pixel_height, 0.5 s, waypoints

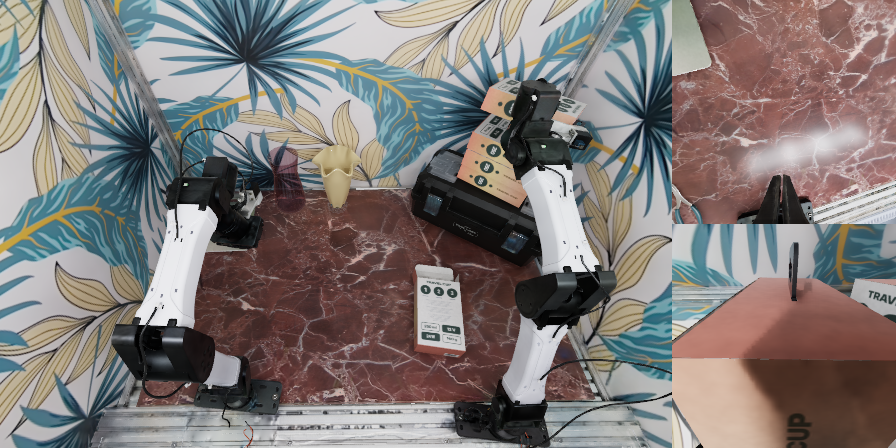R 456 438 658, 59 20 78, -12 98 -16, 56. L -193 627 430, 20 95 25, 97 -14 -22, 1. Camera 883, 0 79 61, 100 0 0

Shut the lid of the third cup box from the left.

R533122423493498506499 L253243256500500500501
